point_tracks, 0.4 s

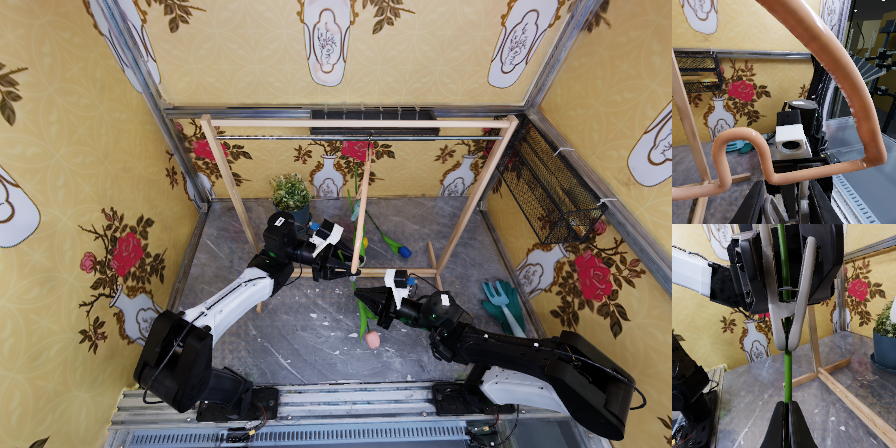R 59 168 710, -94 -32 15, 32 -60 74, 3. L 47 92 655, 96 22 -18, -28 72 -64, 31. Camera 894, 1 -64 -77
0: (408.1, 311.0, 0.693)
1: (358.9, 296.8, 0.702)
2: (361.4, 289.3, 0.719)
10: (306.4, 252.4, 0.676)
11: (354.1, 274.3, 0.639)
12: (359.4, 256.0, 0.671)

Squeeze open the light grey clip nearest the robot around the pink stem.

0: (407.7, 310.9, 0.693)
1: (358.8, 295.9, 0.705)
2: (361.0, 289.7, 0.720)
10: (307.7, 251.9, 0.684)
11: (352.8, 280.2, 0.634)
12: (361.8, 250.1, 0.690)
